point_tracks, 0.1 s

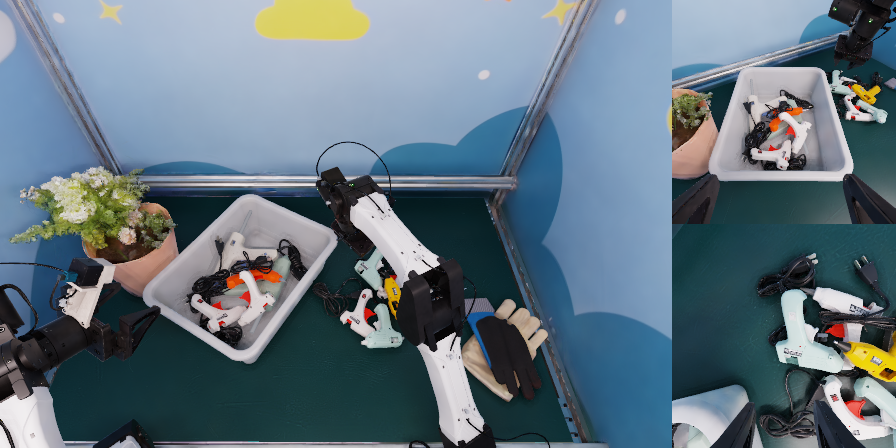R 60 47 944, 19 37 91, 68 62 -40, 44. L -334 127 641, 44 -31 84, 87 38 -32, 91. Camera 895, 1 -65 -76
0: (353.4, 224.9, 0.835)
1: (351.8, 235.1, 0.957)
2: (370.3, 251.8, 0.931)
10: (56.3, 342.5, 0.540)
11: (156.9, 316.2, 0.623)
12: (109.6, 286.6, 0.658)

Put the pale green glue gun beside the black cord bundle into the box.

0: (356.5, 227.7, 0.861)
1: (358.4, 238.7, 0.981)
2: (376.5, 253.7, 0.952)
10: (56.2, 342.4, 0.540)
11: (157.1, 316.2, 0.623)
12: (109.3, 286.4, 0.658)
